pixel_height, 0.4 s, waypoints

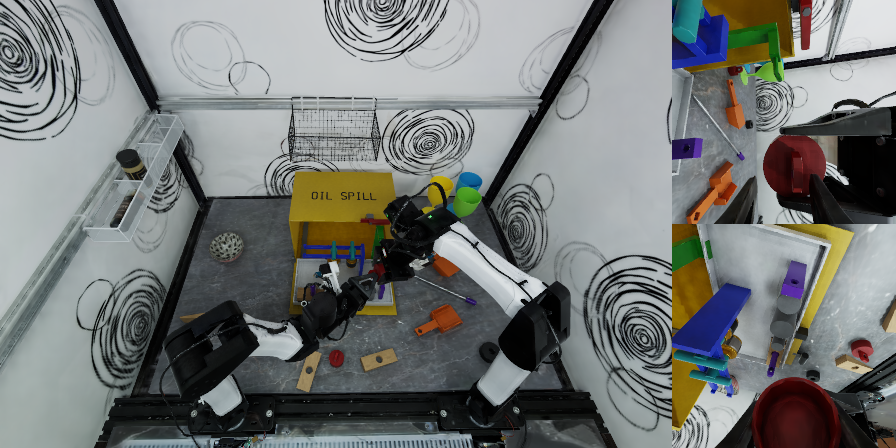R 123 700 412, -40 91 4, 22 14 -96, 50. L 100 709 392, 73 6 68, 14 -99 -7, 38. Camera 901, 1 77 64, 100 -1 0

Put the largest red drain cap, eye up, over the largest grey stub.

R380273200500500500488 L372276199503498499499
